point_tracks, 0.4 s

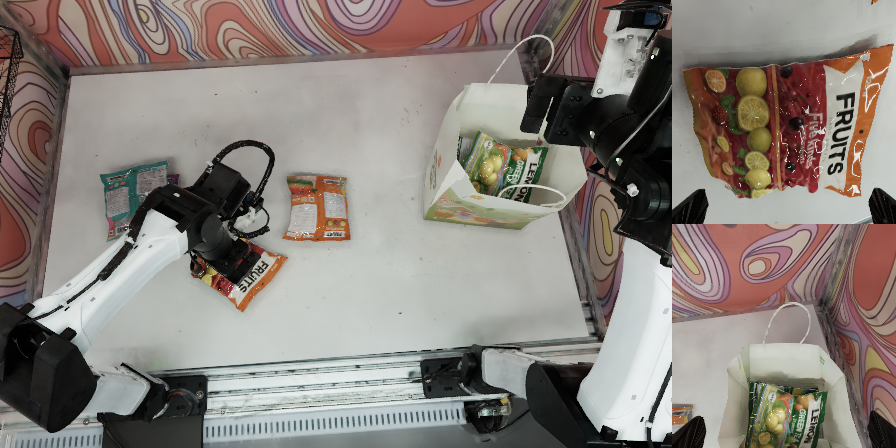R 287 -160 522, 8 -58 81, 100 9 -3, 93. L -206 63 819, -1 32 95, 82 54 -18, 93. Camera 890, 0 -31 -95
0: (619.8, 132.3, 0.425)
1: (527.6, 87.2, 0.524)
2: (622.8, 95.2, 0.520)
10: (209.6, 238.6, 0.706)
11: (250.2, 274.1, 0.809)
12: (203.7, 240.7, 0.829)

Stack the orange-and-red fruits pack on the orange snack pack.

0: (620.0, 132.1, 0.424)
1: (527.3, 86.9, 0.523)
2: (623.4, 95.0, 0.519)
10: (214.1, 244.1, 0.736)
11: (253.0, 277.9, 0.839)
12: (207.9, 245.3, 0.860)
